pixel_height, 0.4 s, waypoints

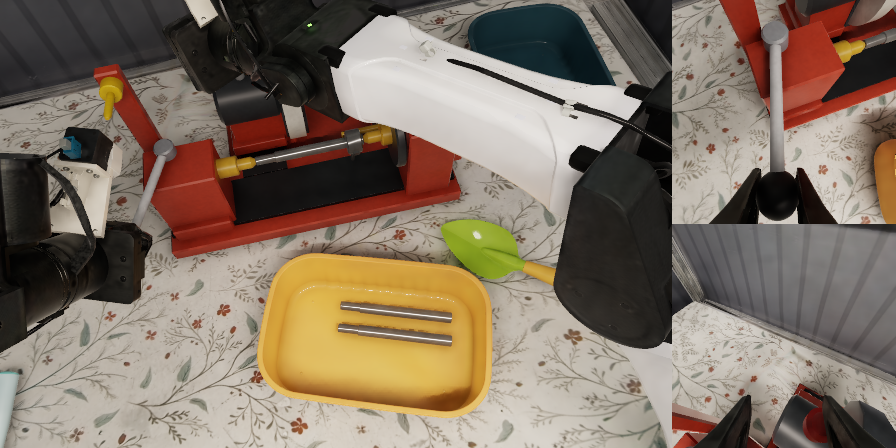R -179 396 458, -60 44 67, 75 2 66, 55. L -253 476 245, 7 78 62, 99 3 -14, 28. Camera 625, -7 88 47, 100 8 0

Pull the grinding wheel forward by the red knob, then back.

R221043198494504492499 L128243147501494497494
